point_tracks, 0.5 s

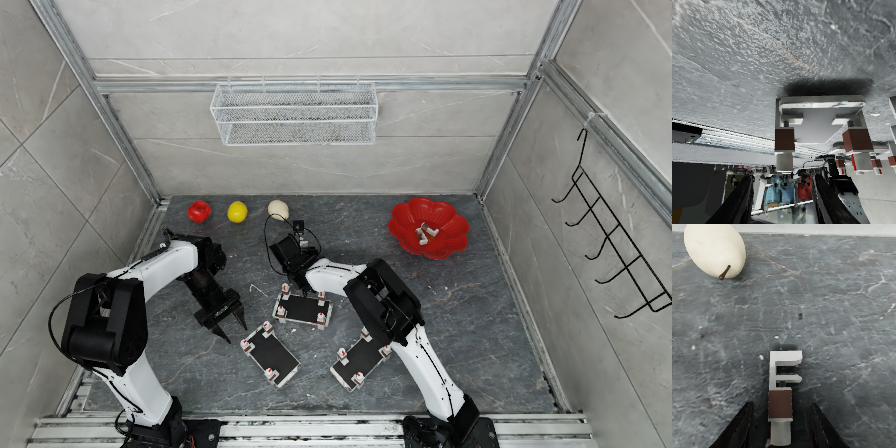R -105 88 1035, -5 -21 98, 100 -4 5, 39. L -243 262 818, 43 85 31, 72 -53 45, 40. Camera 879, 0 -65 -76
0: (299.7, 265.5, 0.918)
1: (292.0, 253.1, 1.034)
2: (311.4, 252.3, 1.036)
10: (208.2, 293.2, 0.780)
11: (245.7, 323.9, 0.831)
12: (224.7, 340.5, 0.804)

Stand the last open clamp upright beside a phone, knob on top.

0: (299.5, 266.6, 0.929)
1: (291.7, 254.4, 1.045)
2: (311.0, 253.3, 1.048)
10: (208.2, 293.1, 0.780)
11: (245.8, 323.7, 0.831)
12: (224.6, 340.5, 0.804)
